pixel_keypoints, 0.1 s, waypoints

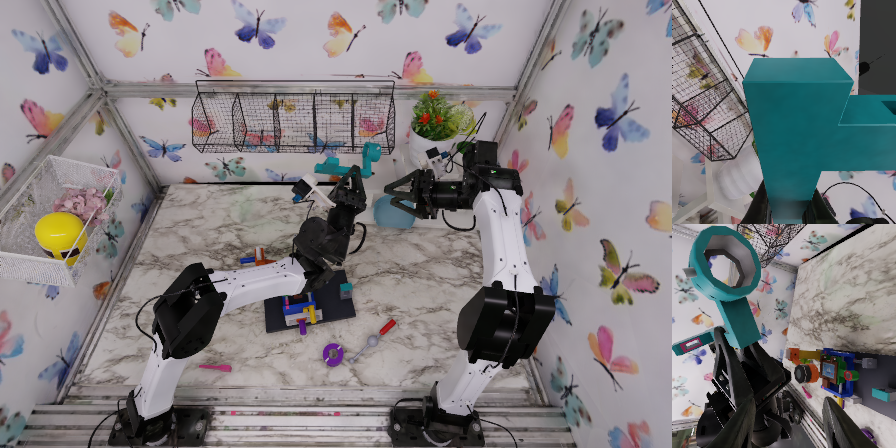R 128 -62 733, -89 -4 45, 39 45 80, 48. L 36 -108 730, 24 -93 27, 31 -19 -93, 22. Camera 881, 1 -63 -77

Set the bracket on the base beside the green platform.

R615458499554444495562470503 L513524514518447548518454519
